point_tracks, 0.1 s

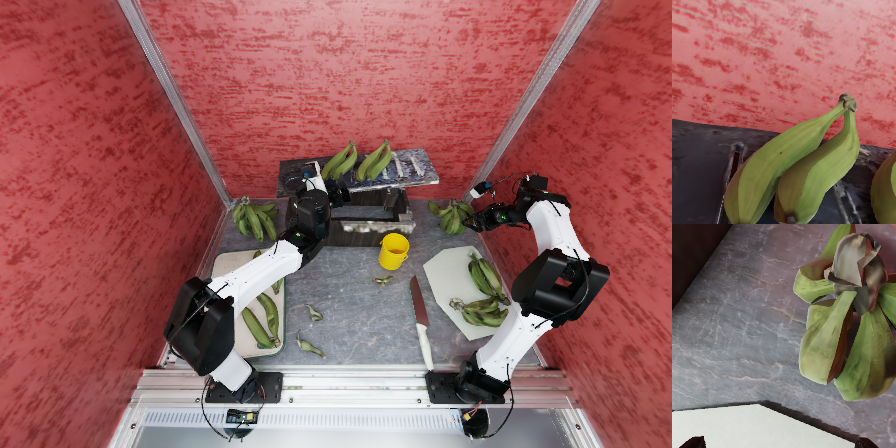R 475 -17 800, -32 9 94, 87 -36 33, 61. L -30 -130 674, 8 -79 60, 95 -12 -28, 90. Camera 797, 1 -63 -77
0: (507.2, 214.7, 0.686)
1: (464.1, 223.4, 0.786)
2: (479.8, 215.2, 0.813)
10: (320.9, 210.6, 0.601)
11: (343.9, 176.4, 0.658)
12: (308.8, 182.8, 0.689)

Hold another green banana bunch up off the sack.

0: (506.7, 206.7, 0.692)
1: (463.7, 212.0, 0.795)
2: (480.8, 204.6, 0.818)
10: (320.9, 210.6, 0.601)
11: (344.0, 176.4, 0.658)
12: (308.7, 182.8, 0.689)
